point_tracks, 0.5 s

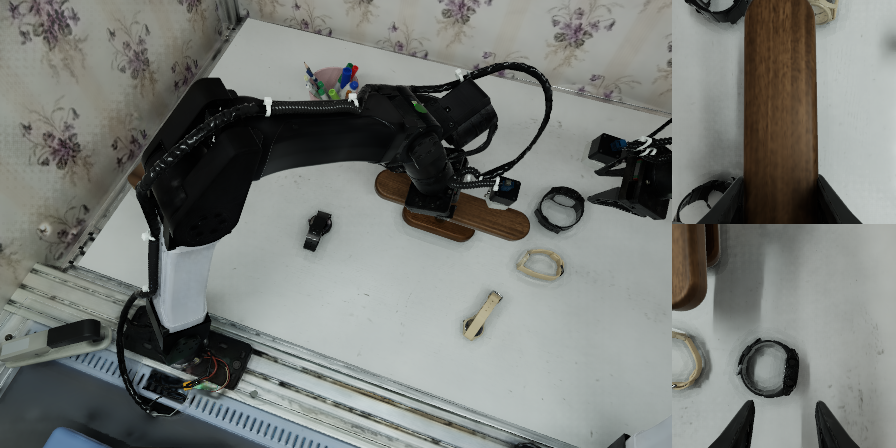R 413 -60 720, -41 4 91, 33 -92 19, 44. L 177 -36 734, 41 35 84, -32 92 -22, 49. Camera 714, -1 -50 -87
0: (684.5, 175.4, 0.611)
1: (595.6, 204.6, 0.714)
2: (604.7, 167.6, 0.726)
10: (428.9, 167.7, 0.633)
11: (441.4, 221.3, 0.727)
12: (452.8, 181.9, 0.742)

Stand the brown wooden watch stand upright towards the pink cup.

0: (684.4, 175.6, 0.611)
1: (595.4, 204.7, 0.714)
2: (604.7, 167.6, 0.726)
10: (426.3, 173.7, 0.645)
11: (440.5, 214.9, 0.744)
12: (445.0, 199.9, 0.750)
